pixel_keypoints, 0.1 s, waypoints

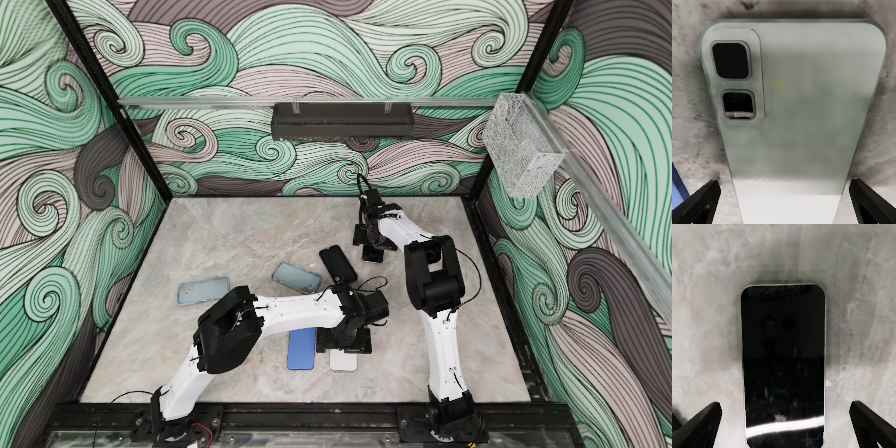R 125 62 1051, 6 32 94, 99 13 -10, 92. L 18 330 862, -2 66 75, 100 2 1, 93. Camera 885, 0 -65 -76

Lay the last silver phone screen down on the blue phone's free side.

R539518519519532517556539515 L508659502528688502482686499
